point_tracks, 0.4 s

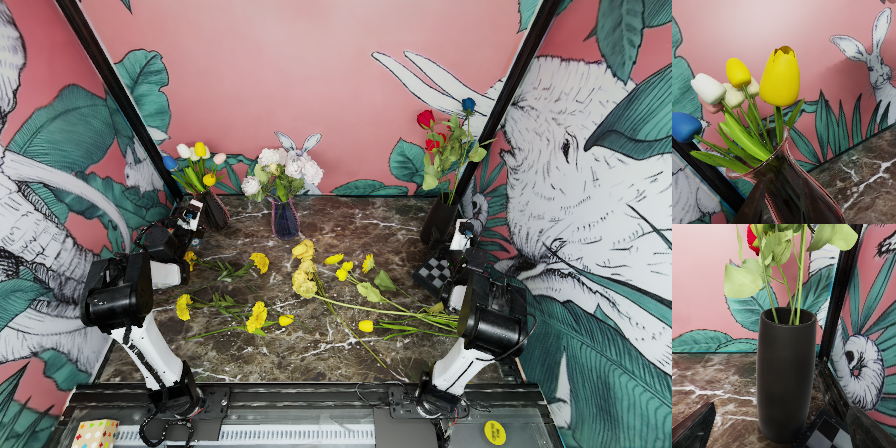R 355 25 907, 6 -73 68, 100 6 -3, 93. L -428 -56 903, 17 -83 53, 85 40 35, 24. Camera 882, 2 -63 -77
0: (458.2, 263.4, 0.825)
1: (431.4, 230.8, 0.908)
2: (467.8, 233.0, 0.906)
10: (181.2, 238.9, 0.839)
11: (205.9, 208.9, 0.911)
12: (191.4, 202.9, 0.896)

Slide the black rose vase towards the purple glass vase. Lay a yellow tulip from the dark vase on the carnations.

0: (456.8, 251.9, 0.852)
1: (430.9, 221.3, 0.936)
2: (466.5, 223.7, 0.933)
10: (187.4, 230.6, 0.839)
11: (209.3, 199.8, 0.908)
12: (194.5, 194.7, 0.893)
